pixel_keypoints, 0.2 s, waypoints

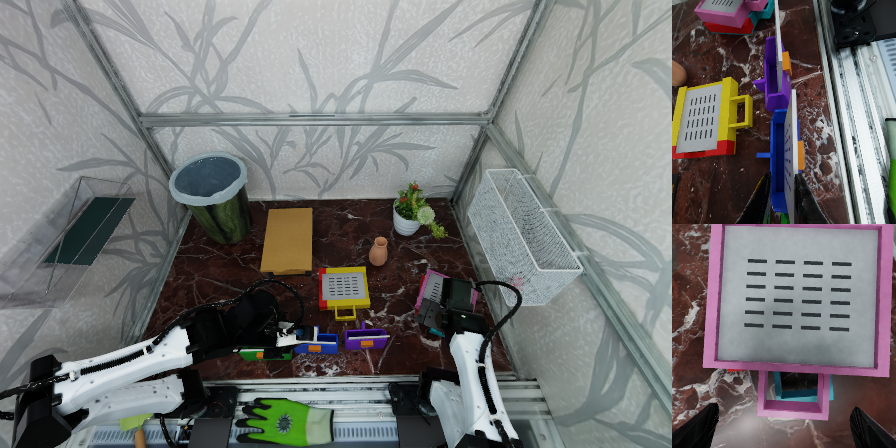R 302 271 811, 19 25 95, 90 34 -27, 91. L -84 286 712, 69 33 64, -1 89 -45, 17. Camera 893, 0 -64 -77

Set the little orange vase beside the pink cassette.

R615648489586632492627658488 L426663500466684497467656502
